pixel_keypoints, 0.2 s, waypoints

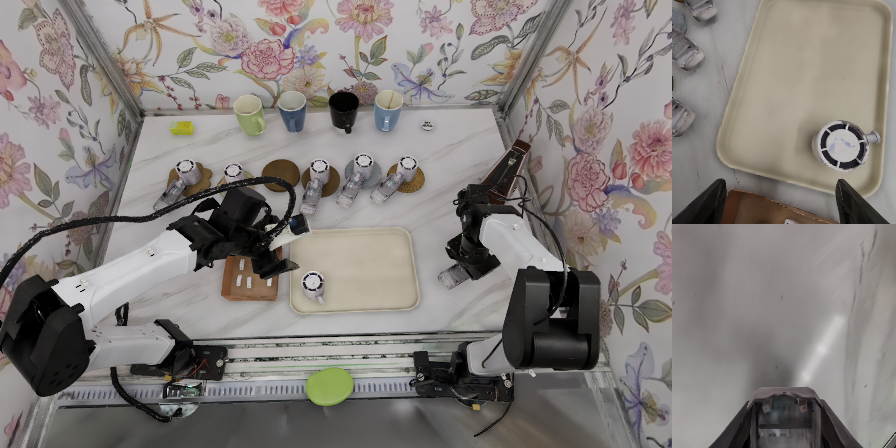R 314 100 900, 21 45 87, 48 72 -49, 42. L -102 60 844, 60 20 78, 26 87 -42, 71. Camera 878, 0 -50 -87

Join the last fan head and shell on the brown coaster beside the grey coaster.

R636530497625550491633558516 L412557498465586497449527497
